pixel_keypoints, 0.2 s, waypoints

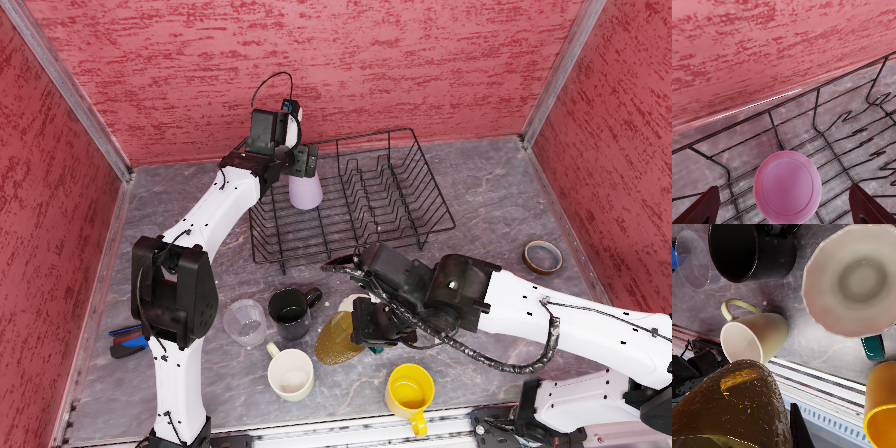R 37 188 673, -46 50 73, 88 18 43, 7. L -90 -160 901, 22 -29 93, 96 22 -16, 86. Camera 854, -2 -56 -83

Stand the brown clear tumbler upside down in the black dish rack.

R578569513510600471517607472 L440405482485398479437388488
